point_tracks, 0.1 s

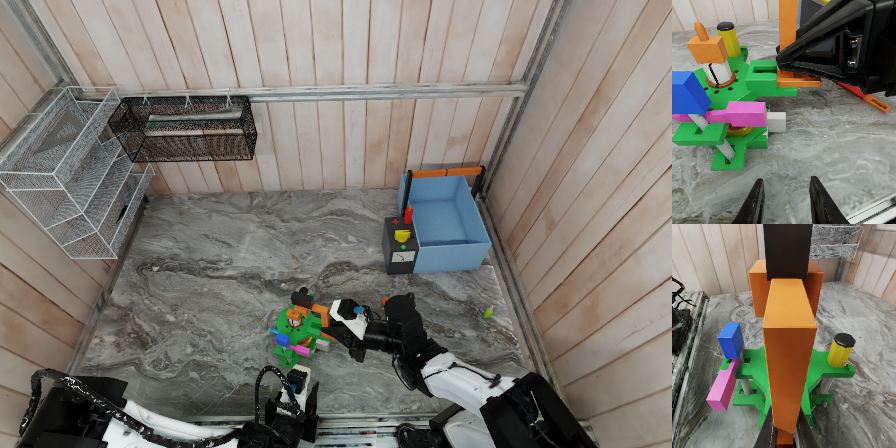R -19 224 798, -92 -5 40, 30 -74 60, 12. L -59 332 750, 29 -41 87, 95 22 -22, 32. Camera 903, -3 -63 -78
0: (380.7, 336.7, 0.750)
1: (325.1, 333.9, 0.788)
2: (329.8, 320.5, 0.807)
10: (282.7, 439.8, 0.647)
11: (319.0, 390.0, 0.745)
12: (295.4, 382.0, 0.756)

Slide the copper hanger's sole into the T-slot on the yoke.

0: (375.8, 333.6, 0.752)
1: (321.7, 328.3, 0.794)
2: (324.6, 320.0, 0.806)
10: (282.7, 439.8, 0.647)
11: (319.2, 390.1, 0.745)
12: (295.3, 382.0, 0.756)
